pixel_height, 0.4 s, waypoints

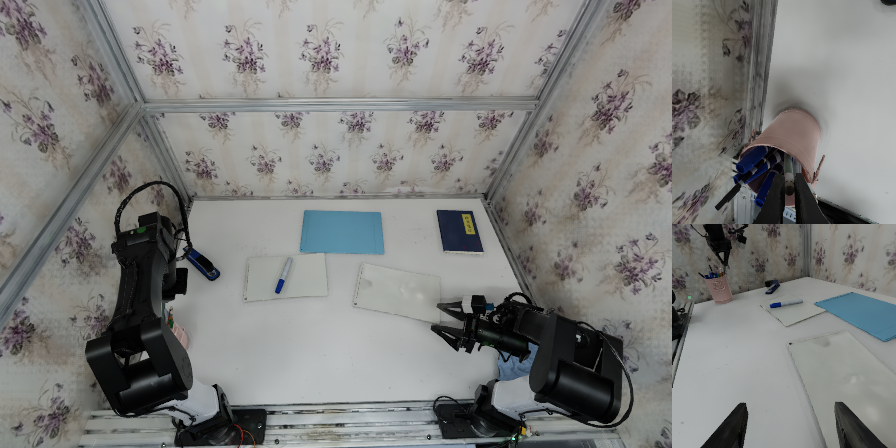R 273 770 347, -90 14 41, 42 9 90, 60. L -406 717 368, -32 95 -2, 92 32 22, 5. Camera 882, 1 76 65, 100 -2 0

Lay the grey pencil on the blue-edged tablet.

R439318112500500500501 L162298170501500500496
